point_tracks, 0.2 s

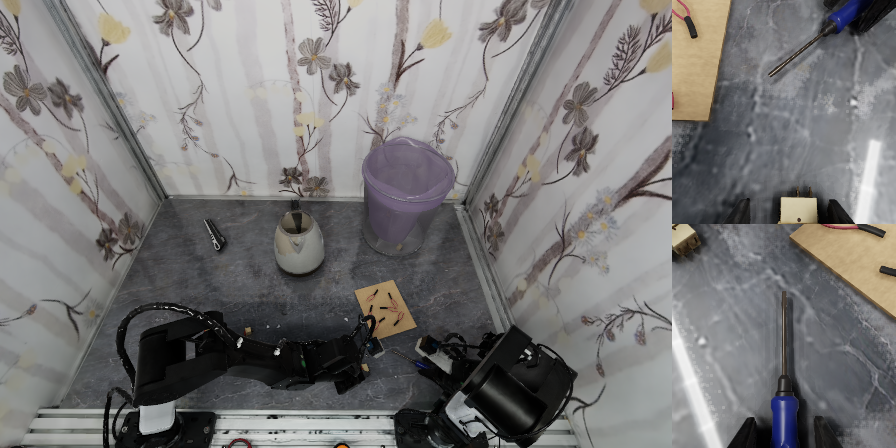R 230 368 812, -61 24 75, 47 -65 60, 32. L 66 362 805, 63 30 71, 34 72 -60, 39. Camera 864, 2 -65 -76
0: (469.1, 372.3, 0.722)
1: (422.5, 376.7, 0.797)
2: (428.6, 358.2, 0.827)
10: (331.6, 367.6, 0.719)
11: (366.7, 378.0, 0.787)
12: (357.6, 355.0, 0.823)

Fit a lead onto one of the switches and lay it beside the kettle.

0: (474.2, 362.0, 0.703)
1: (427.0, 371.0, 0.775)
2: (431.6, 351.3, 0.807)
10: (315.8, 361.7, 0.694)
11: (353.8, 372.3, 0.762)
12: (344.7, 348.6, 0.797)
